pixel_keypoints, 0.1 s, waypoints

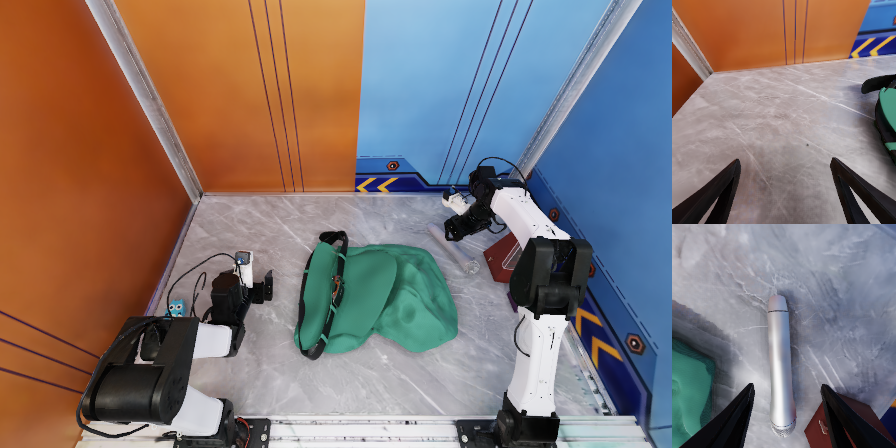R 374 27 905, -6 43 90, 91 -36 23, 69. L -234 138 835, 3 -44 90, 100 9 1, 92. Camera 793, 0 -65 -76

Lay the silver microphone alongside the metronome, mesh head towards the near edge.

R636493517608530510629516511 L404615500
